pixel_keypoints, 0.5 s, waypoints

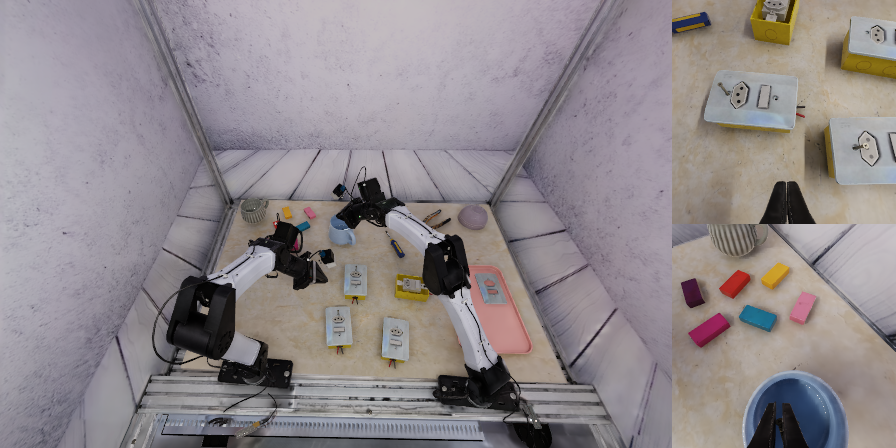R 14 -31 1031, -66 9 74, 54 -63 56, 4. L -39 170 865, 72 44 54, 5 75 -66, 0. Camera 890, 0 -65 -76

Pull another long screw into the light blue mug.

R527480507502486509504483503 L456562500488587500487579500
